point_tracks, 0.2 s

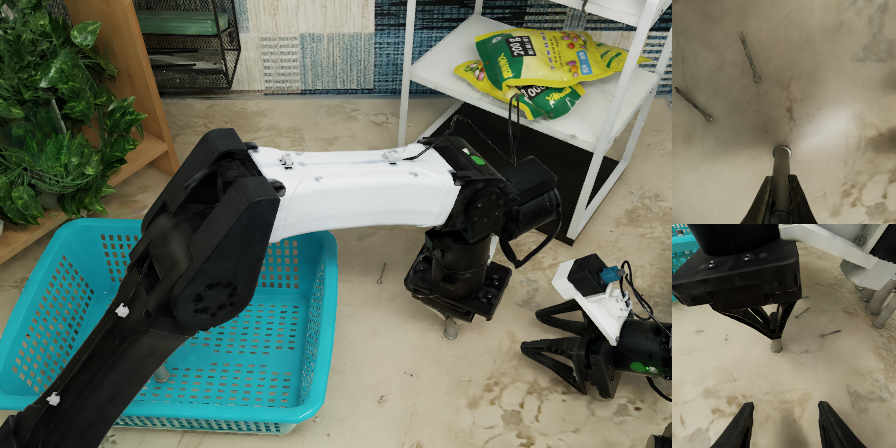R 235 125 779, -78 -4 63, 51 -62 59, 49. L 142 106 816, 9 57 81, 87 35 -34, 13. Camera 713, -2 -69 -72
0: (653.0, 349.0, 0.703)
1: (530.8, 355.4, 0.758)
2: (550.8, 312.1, 0.799)
10: (459.8, 259.6, 0.718)
11: (467.2, 318.1, 0.810)
12: (441.5, 307.2, 0.821)

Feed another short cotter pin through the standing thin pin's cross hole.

0: (653.0, 349.1, 0.703)
1: (530.7, 355.7, 0.758)
2: (550.8, 312.1, 0.799)
10: (458.8, 261.6, 0.719)
11: (475.4, 323.9, 0.807)
12: (430.7, 304.9, 0.827)
